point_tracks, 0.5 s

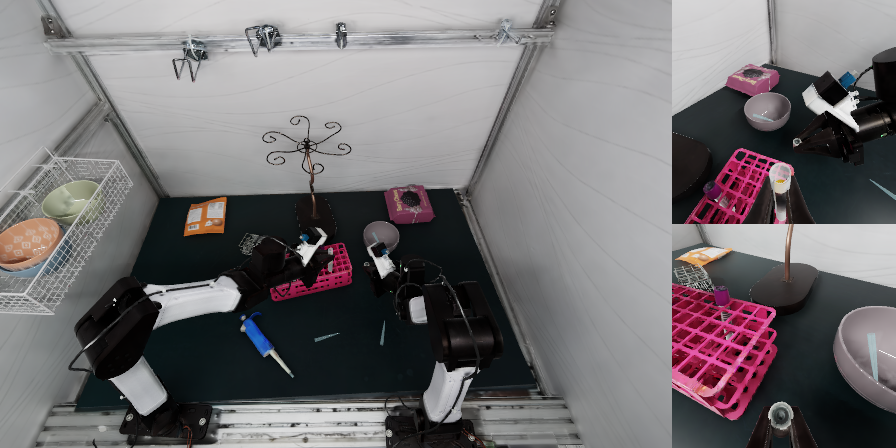R 96 129 952, -57 -29 77, 79 -45 42, 15. L -20 86 844, 80 -21 57, 55 64 -54, 11. Camera 876, -1 -64 -77
0: (397.4, 285.2, 0.860)
1: (363.9, 270.6, 0.945)
2: (372.6, 264.7, 0.960)
10: (288.1, 270.0, 0.776)
11: (331.6, 260.9, 0.836)
12: (325.2, 252.6, 0.853)

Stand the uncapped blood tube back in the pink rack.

0: (397.4, 293.9, 0.906)
1: (367.9, 276.6, 0.994)
2: (372.8, 273.2, 1.002)
10: (297.3, 267.9, 0.802)
11: (333.2, 250.7, 0.875)
12: (328.1, 246.6, 0.884)
